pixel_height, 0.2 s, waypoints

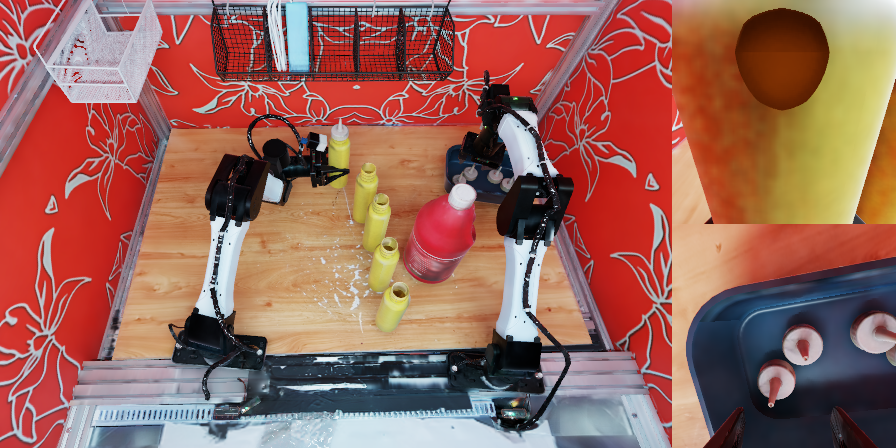R 388 782 669, 3 97 23, 94 5 -33, 55. L 32 765 646, 100 -6 4, 4 3 -100, 48. Camera 871, 1 86 51, 100 -1 0

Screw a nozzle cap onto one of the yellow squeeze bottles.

R476162085502495495499 L342169082495498501496
